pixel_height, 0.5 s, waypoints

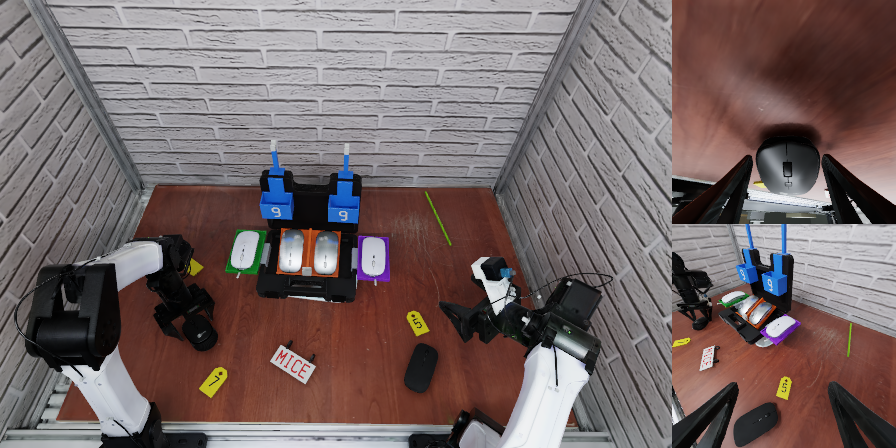R 251 639 354, -56 41 72, 79 1 61, 92. L -326 859 383, 17 96 -21, 75 1 66, 75. Camera 881, 1 77 63, 100 -2 0

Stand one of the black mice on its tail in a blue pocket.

R462293242500500500501 L196326016502501499501
